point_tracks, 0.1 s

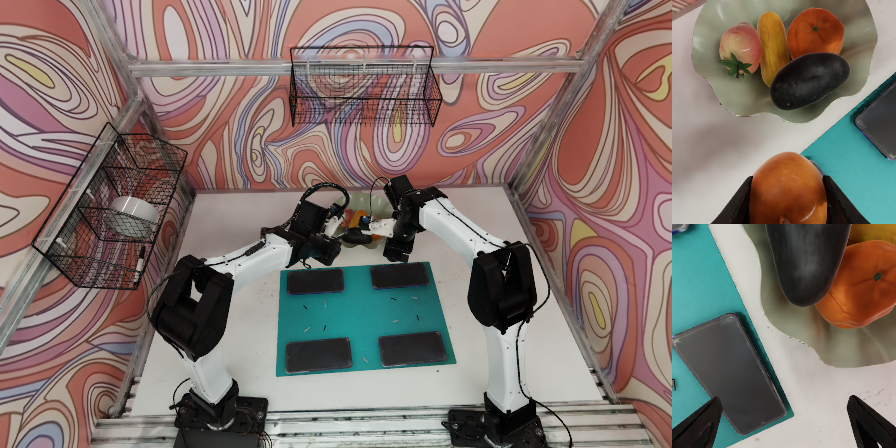R 165 58 957, -9 42 90, 27 -86 43, 91. L -17 63 942, 36 9 93, 83 43 -36, 47. Camera 888, -1 -62 -78
0: (406.5, 226.7, 0.849)
1: (390.8, 262.6, 0.934)
2: (398.6, 227.4, 0.981)
10: (311.4, 245.4, 0.830)
11: (340.0, 252.4, 0.930)
12: (320.0, 241.3, 0.954)

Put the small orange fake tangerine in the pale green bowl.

0: (406.6, 239.5, 0.858)
1: (402.2, 281.2, 0.923)
2: (396.9, 245.8, 0.989)
10: (317.3, 235.7, 0.832)
11: (342.1, 242.6, 0.935)
12: (326.4, 234.5, 0.953)
